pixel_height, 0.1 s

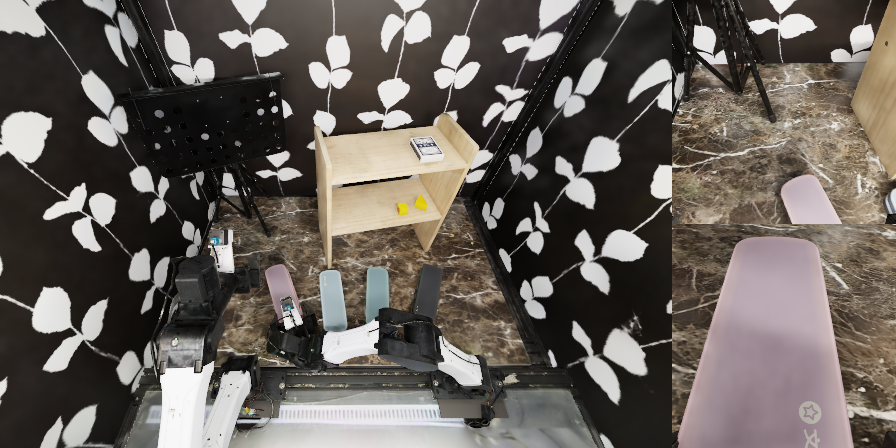R -132 853 337, -33 43 84, 93 -2 38, 89. L -230 567 353, -1 44 90, 100 0 1, 90. Camera 887, 1 77 64, 100 -1 0

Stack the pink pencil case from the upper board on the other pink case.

R289304087499498496501 L237259320500500500501
